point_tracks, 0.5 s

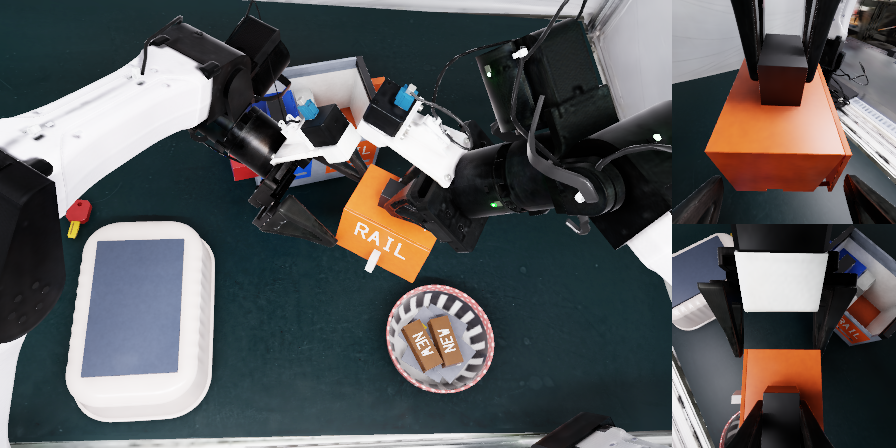R 66 -26 548, -58 9 81, 47 -78 42, 22. L 9 -20 611, 79 58 18, -46 76 -46, 85. Camera 714, 9 -43 -90
0: (502.8, 179.0, 0.450)
1: (393.9, 214.1, 0.539)
2: (411.7, 181.9, 0.556)
10: (255.3, 139.0, 0.590)
11: (322.1, 242.4, 0.587)
12: (365.1, 171.3, 0.635)

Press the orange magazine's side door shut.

0: (502.8, 179.0, 0.450)
1: (398.7, 205.5, 0.543)
2: (407.2, 190.2, 0.552)
10: (271.8, 143.8, 0.581)
11: (340.4, 248.4, 0.579)
12: (384.2, 173.4, 0.622)
